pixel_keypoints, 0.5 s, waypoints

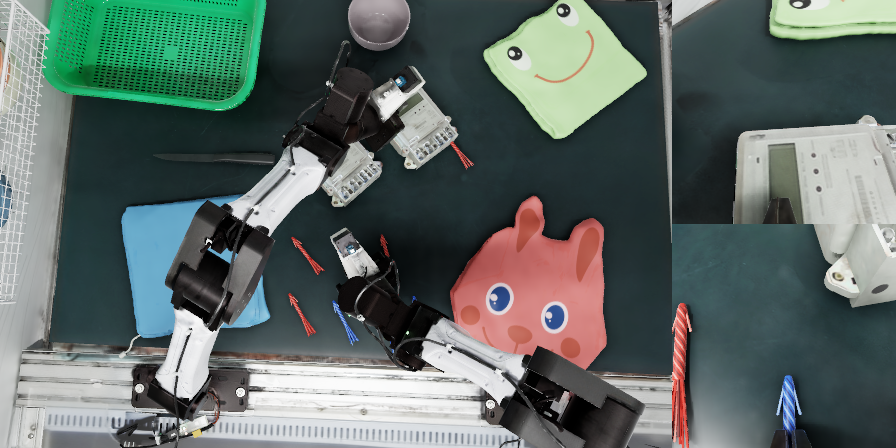R 25 61 927, -37 -50 78, 85 -52 7, 5. L 115 -209 913, 69 -37 63, 54 84 -10, 0. Camera 940, 0 -13 -99

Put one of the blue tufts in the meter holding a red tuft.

R578586458538532463548523463 L518353506565337509559325509
